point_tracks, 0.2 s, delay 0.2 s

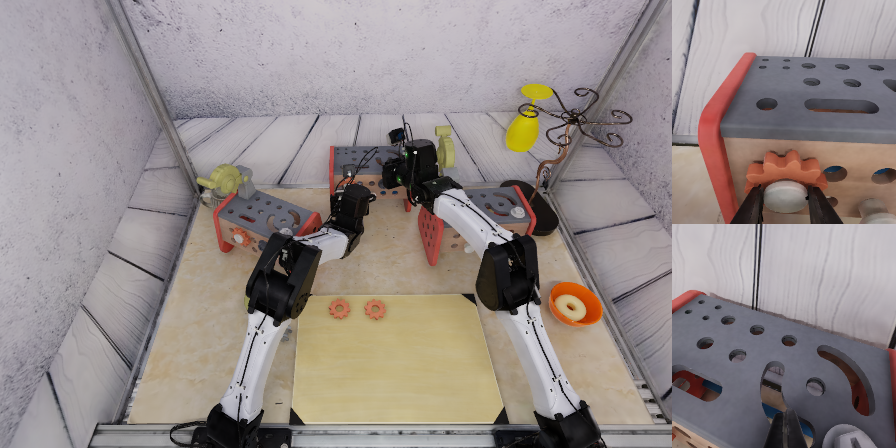R 148 -167 1026, -33 -39 86, 93 -29 22, 0. L 35 -99 1033, -3 -59 81, 100 -5 0, 26. Camera 848, -2 -65 -76
0: (409.5, 176.7, 0.922)
1: (385.0, 165.9, 1.024)
2: (391.4, 164.1, 1.028)
10: (350.8, 213.0, 0.936)
11: (356.4, 188.7, 1.033)
12: (340.2, 189.4, 1.033)

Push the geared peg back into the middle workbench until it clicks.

0: (409.0, 185.1, 0.940)
1: (385.2, 175.6, 1.044)
2: (391.4, 173.8, 1.048)
10: (340.6, 208.8, 0.944)
11: (343.5, 184.8, 1.040)
12: (333.2, 185.5, 1.040)
